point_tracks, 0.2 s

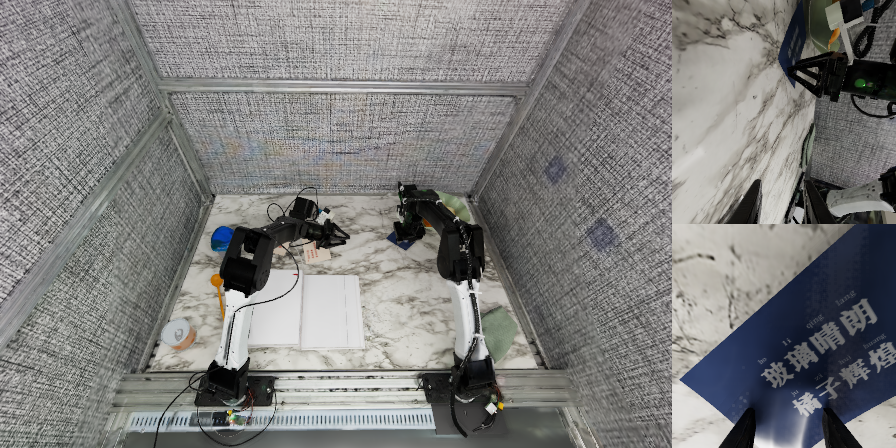R 261 65 1065, -2 58 81, 99 -8 8, 44. L 30 55 979, 91 24 32, 40 -59 -70, 28. Camera 868, 2 -64 -77
0: (411.8, 222.5, 0.967)
1: (396.1, 241.7, 1.062)
2: (412.4, 240.2, 1.067)
10: (312.4, 231.6, 0.940)
11: (347.5, 235.7, 0.962)
12: (341.7, 243.3, 0.995)

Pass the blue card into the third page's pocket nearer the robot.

0: (411.7, 229.0, 0.965)
1: (396.3, 249.9, 1.053)
2: (412.0, 246.5, 1.065)
10: (312.4, 231.6, 0.940)
11: (347.5, 235.8, 0.962)
12: (341.7, 243.2, 0.995)
